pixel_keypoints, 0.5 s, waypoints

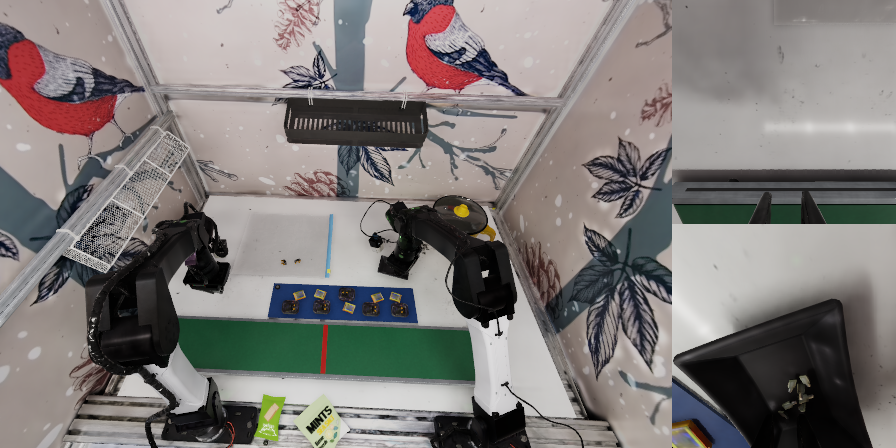R 199 147 911, 0 66 75, 62 -59 52, 12. L -329 181 805, -1 67 75, 100 3 -2, 20. Camera 809, 1 -66 -75

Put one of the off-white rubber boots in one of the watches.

R570537506560577504566564509 L368561500389598500375597500
